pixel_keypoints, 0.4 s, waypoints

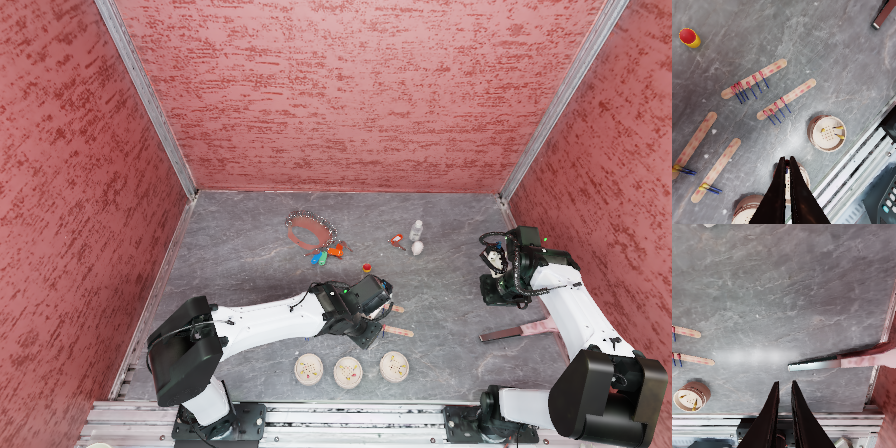R 383 184 820, -2 46 89, 100 2 1, 12. L 75 254 794, 36 42 83, 70 47 -54, 4. Camera 882, 1 -63 -77

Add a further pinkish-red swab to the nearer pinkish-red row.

R676589500645610500660610500 L548604577554642557547639547
